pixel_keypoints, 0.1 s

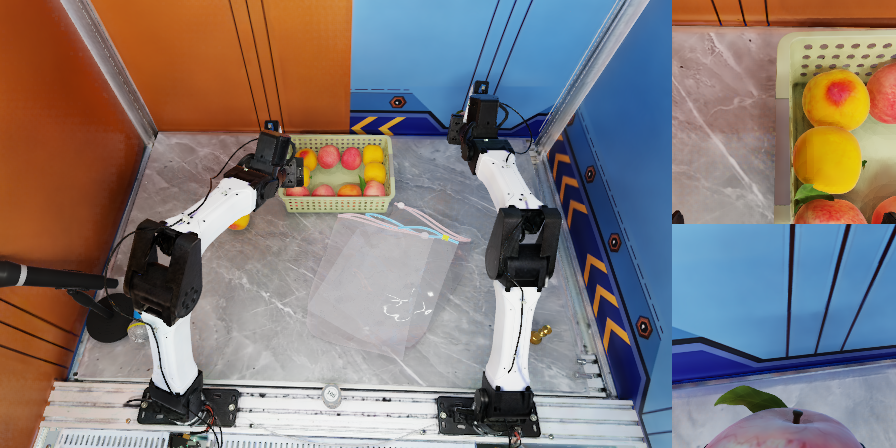R 334 -254 1045, 16 -45 88, 99 12 -12, 55. L -140 -138 1005, 1 -29 96, 100 1 -1, 87. Camera 933, -1 -51 -86

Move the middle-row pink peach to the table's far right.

R651363498630337493658342495 L435429500466416500419416500
